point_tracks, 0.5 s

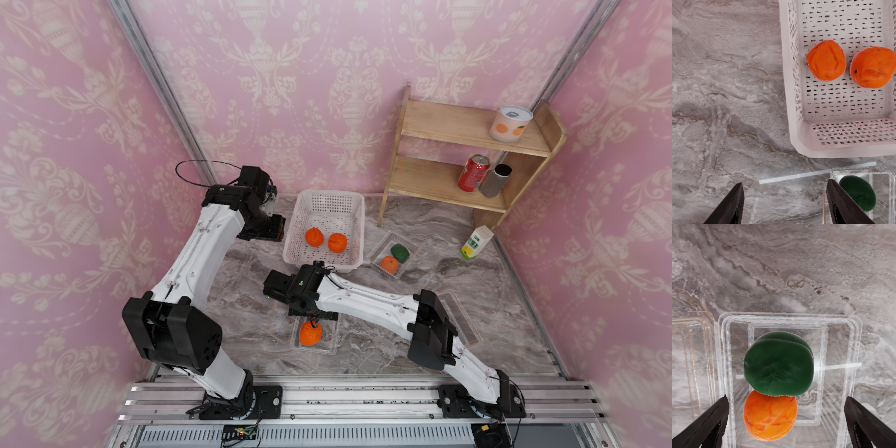R -54 240 711, 5 42 91, 99 7 -9, 85. L -187 29 710, 6 31 95, 99 10 -10, 60. Camera 798, 0 -63 -77
0: (311.2, 302.0, 0.602)
1: (299.2, 305.8, 0.715)
2: (335.2, 309.4, 0.706)
10: (255.5, 220.2, 0.597)
11: (284.4, 235.5, 0.706)
12: (257.4, 232.5, 0.714)

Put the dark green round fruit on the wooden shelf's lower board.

0: (312.7, 303.6, 0.635)
1: (300.9, 306.9, 0.748)
2: (335.4, 310.7, 0.739)
10: (255.5, 220.1, 0.597)
11: (284.4, 235.4, 0.706)
12: (257.5, 232.4, 0.714)
